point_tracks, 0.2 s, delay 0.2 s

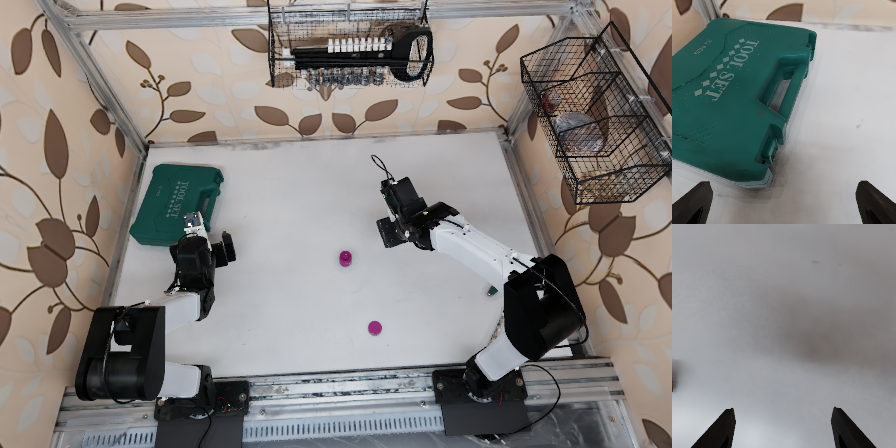R 149 8 984, -5 1 100, 94 -34 5, 63. L -326 38 1005, -22 -48 85, 97 -18 14, 94. Camera 964, -1 -50 -86
0: (408.6, 227.2, 0.865)
1: (381.3, 233.0, 0.982)
2: (412.8, 221.6, 0.987)
10: (202.1, 266.8, 0.903)
11: (228.4, 235.1, 1.013)
12: (181.8, 243.7, 0.997)

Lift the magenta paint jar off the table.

0: (381.6, 225.9, 0.874)
1: (361.0, 250.1, 0.980)
2: (389.7, 234.8, 0.995)
